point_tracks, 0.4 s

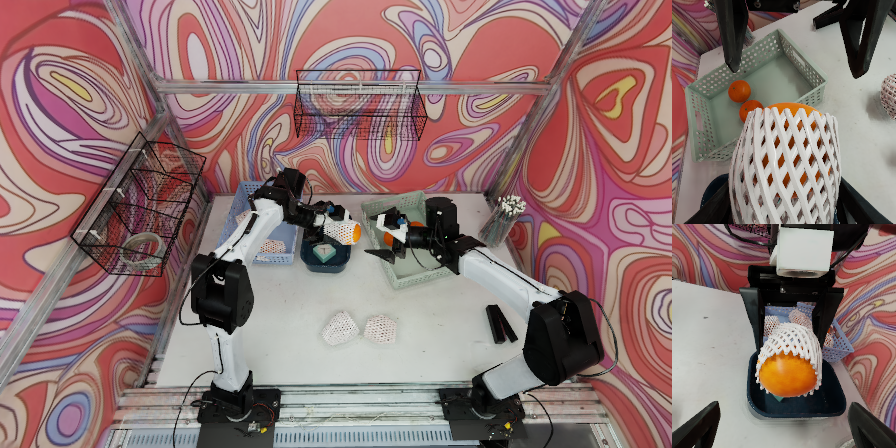R 96 29 801, -91 -4 41, 19 -92 33, 88. L 7 19 843, 81 34 48, -16 92 -36, 68. Camera 885, 0 -63 -77
0: (418.4, 237.5, 0.752)
1: (369.1, 254.2, 0.784)
2: (375.3, 216.3, 0.819)
10: (301.7, 215.9, 0.785)
11: (336.1, 245.7, 0.827)
12: (341.2, 216.6, 0.859)

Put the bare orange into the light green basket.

0: (401.1, 234.4, 0.772)
1: (354.3, 251.3, 0.808)
2: (361.2, 214.6, 0.844)
10: (301.8, 216.3, 0.789)
11: (336.3, 244.4, 0.832)
12: (340.8, 218.9, 0.862)
